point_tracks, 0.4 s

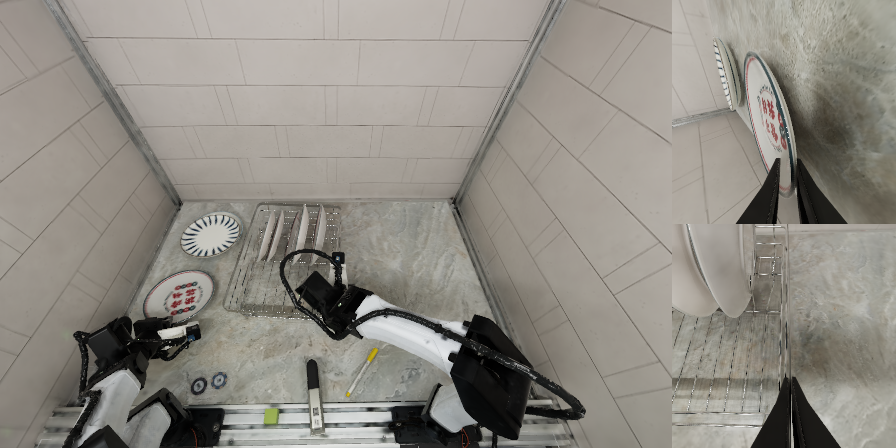R 6 183 751, 3 -4 100, 100 2 -3, 2. L -467 274 755, -9 -17 98, 6 98 17, 15. Camera 806, 1 -65 -76
0: (337.4, 304.4, 0.631)
1: (334.3, 289.7, 0.751)
2: (342.3, 290.0, 0.750)
10: (142.3, 348.7, 0.638)
11: (169.8, 327.8, 0.758)
12: (167.7, 316.3, 0.752)

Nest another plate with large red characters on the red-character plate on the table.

0: (337.4, 304.3, 0.631)
1: (334.7, 289.7, 0.751)
2: (341.9, 289.9, 0.750)
10: (139.1, 355.4, 0.616)
11: (167.2, 341.2, 0.735)
12: (165.3, 328.7, 0.735)
